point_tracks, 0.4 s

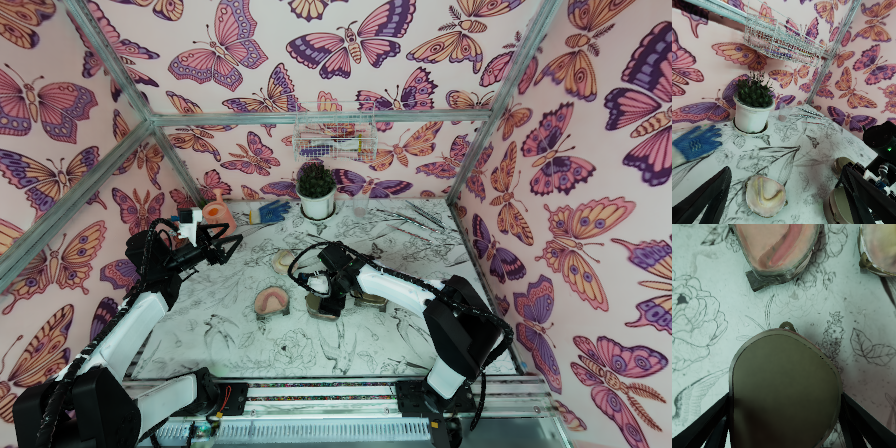R -35 233 749, -42 54 73, 15 -75 64, 86. L -290 23 661, 71 -49 50, 68 30 -67, 95. Camera 798, -1 -64 -77
0: (341.5, 284.5, 0.662)
1: (321.6, 314.9, 0.715)
2: (327.6, 282.9, 0.783)
10: (186.9, 256.5, 0.601)
11: (239.9, 239.5, 0.623)
12: (223.8, 225.9, 0.700)

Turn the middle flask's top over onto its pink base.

0: (342.5, 286.1, 0.670)
1: (324.5, 311.5, 0.734)
2: (329.3, 287.3, 0.785)
10: (187.0, 256.5, 0.601)
11: (239.9, 239.5, 0.623)
12: (223.8, 225.9, 0.700)
